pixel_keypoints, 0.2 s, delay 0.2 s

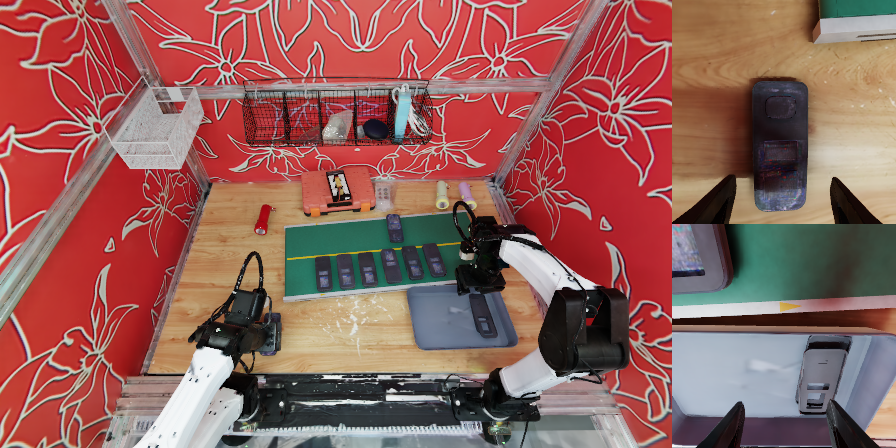R 374 186 835, 2 65 76, 100 -5 1, 61. L -186 299 805, 10 32 94, 99 -5 -9, 67. Camera 864, -2 -61 -79

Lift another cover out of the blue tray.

R669592454634624463666622463 L414668495449664496414665497
